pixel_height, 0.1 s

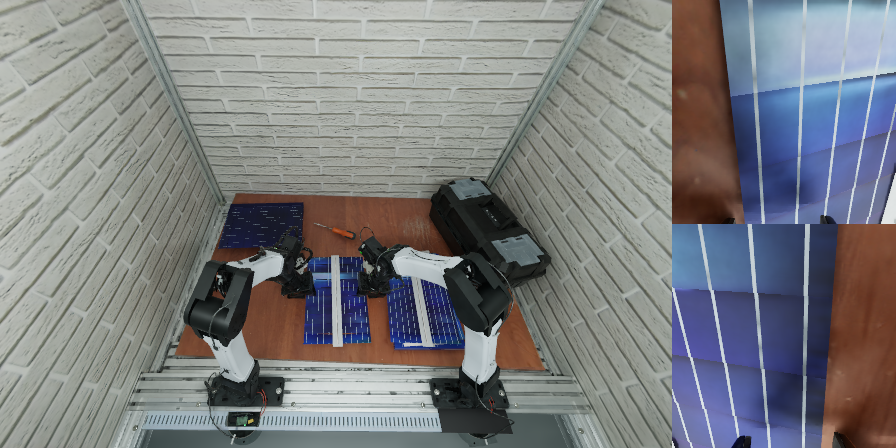R 101 859 404, -30 95 -3, 95 30 2, 39. L -92 857 404, 38 93 0, 93 -38 3, 40. Camera 878, 0 77 64, 100 0 0

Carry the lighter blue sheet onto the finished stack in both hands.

R362294018500500500501 L310295018499500501501
